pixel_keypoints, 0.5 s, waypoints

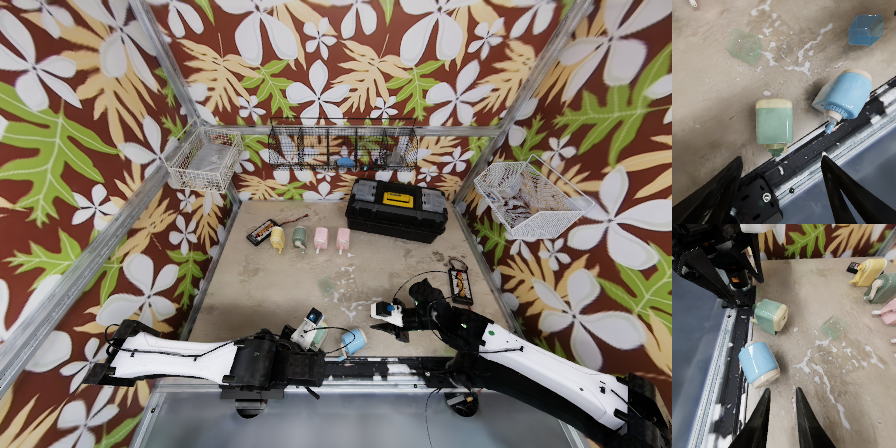R 113 289 620, -81 30 50, 9 -78 62, 26. L -78 338 595, 27 23 93, 85 40 -35, 81. Camera 795, 0 -63 -78

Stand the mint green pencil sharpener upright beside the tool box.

R578641500538656505538635496 L448706500482694507456666497
